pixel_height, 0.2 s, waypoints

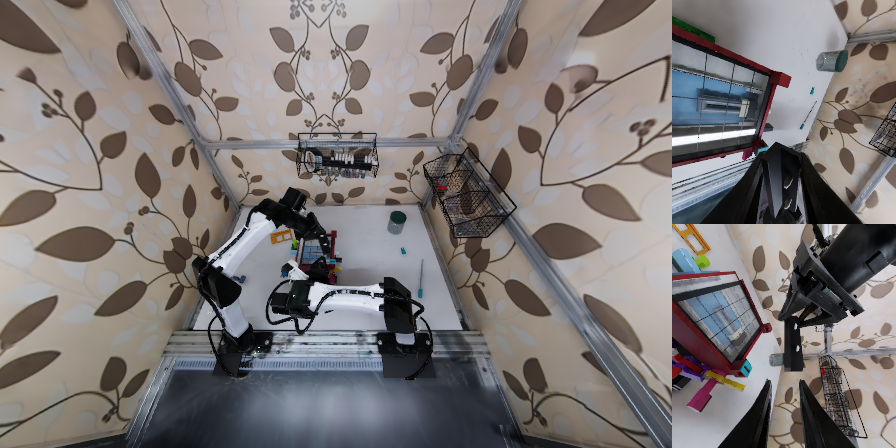R -65 628 347, 17 22 96, 29 -94 16, 28. L -77 632 474, 59 79 16, 74 -61 29, 35. Camera 896, -2 77 64, 100 2 0

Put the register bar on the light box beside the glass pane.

R321262269500500501501 L320234264500500500465
